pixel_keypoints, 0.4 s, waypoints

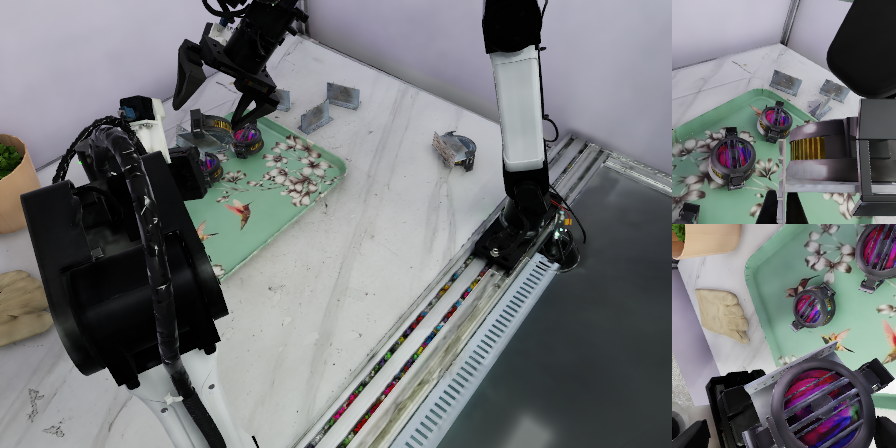R -182 -162 728, -60 68 41, 68 17 71, 92. L -216 -104 752, 18 -54 82, 96 -10 -27, 2. Camera 648, 1 -66 -75

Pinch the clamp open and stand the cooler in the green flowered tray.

R419242515343326521405360510 L317455500361396501351398500
